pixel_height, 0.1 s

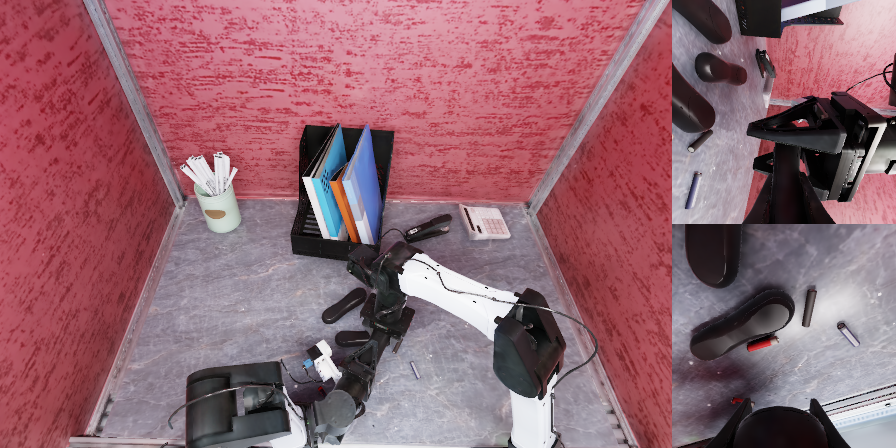R 118 804 352, -1 99 -16, 89 -6 -46, 43. L 89 779 312, 50 7 86, -4 -99 10, 20. Camera 910, 1 76 65, 100 -1 0

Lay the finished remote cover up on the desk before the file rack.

R379331105505500504457 L367351111498497510480
